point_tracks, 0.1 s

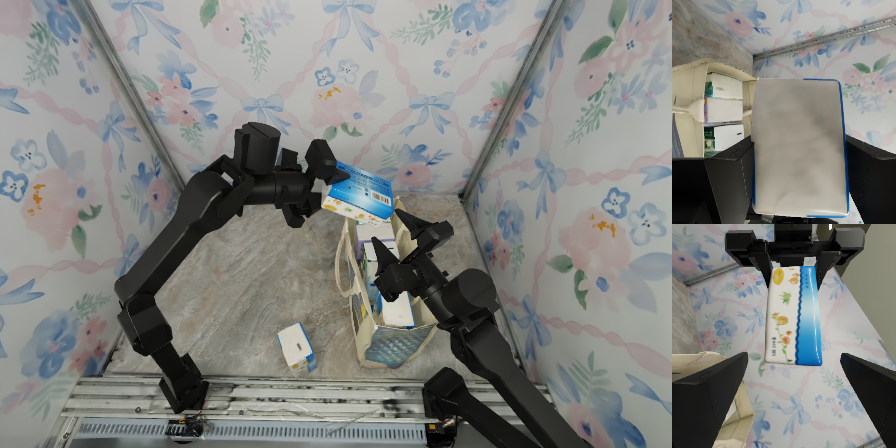R 101 9 571, -53 -76 38, 40 -61 -68, 86. L 5 -73 586, 83 -8 56, 41 -58 -70, 51. Camera 867, 1 -63 -77
0: (427.4, 279.8, 0.526)
1: (374.6, 243.7, 0.607)
2: (402.8, 211.0, 0.535)
10: (282.5, 188.3, 0.520)
11: (346.0, 175.3, 0.562)
12: (331.2, 199.1, 0.611)

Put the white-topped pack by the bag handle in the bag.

0: (426.5, 280.0, 0.526)
1: (374.2, 243.0, 0.607)
2: (403.0, 210.8, 0.533)
10: (283.1, 187.5, 0.519)
11: (342.3, 181.9, 0.575)
12: (336.2, 192.2, 0.595)
